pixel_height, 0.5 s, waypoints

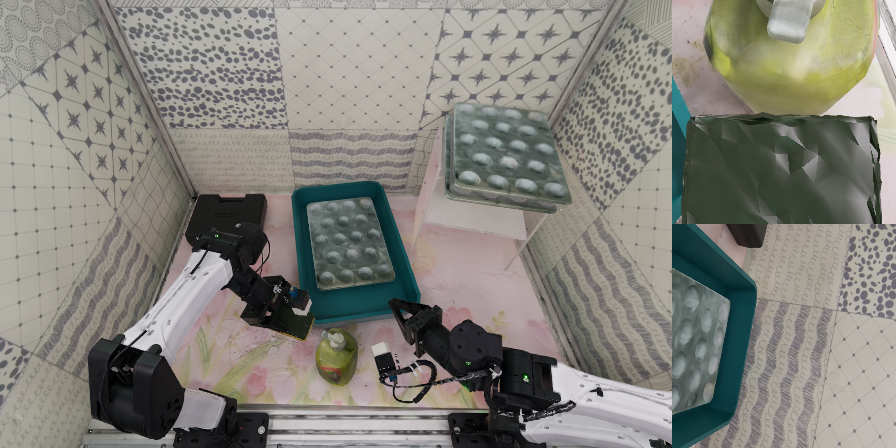R 122 612 297, -59 24 77, -20 -97 15, 2. L -106 696 305, 53 82 -19, -33 0 -94, 51. Camera 884, 0 77 64, 100 0 0

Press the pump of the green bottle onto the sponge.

R368333237492477499499 L287319187500500500496
